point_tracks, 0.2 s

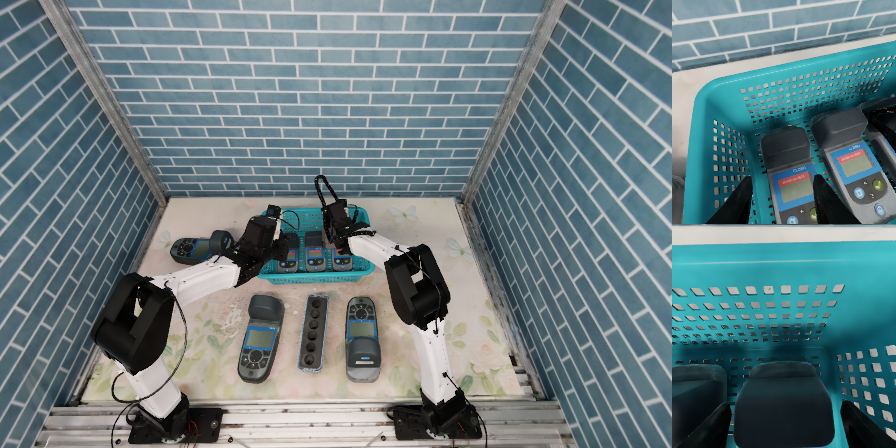R 18 41 1043, -2 1 100, 100 -2 2, 78. L -165 43 953, 18 -23 96, 97 18 -14, 46. Camera 890, 1 -64 -76
0: (342.9, 238.0, 0.924)
1: (326.3, 237.0, 1.043)
2: (356.5, 236.4, 1.044)
10: (264.3, 251.2, 0.839)
11: (290.8, 240.7, 0.949)
12: (269.5, 236.4, 0.958)

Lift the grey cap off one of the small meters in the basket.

0: (343.5, 238.3, 0.930)
1: (326.3, 237.1, 1.048)
2: (356.0, 236.3, 1.052)
10: (264.3, 251.1, 0.839)
11: (290.7, 240.7, 0.949)
12: (269.5, 236.4, 0.958)
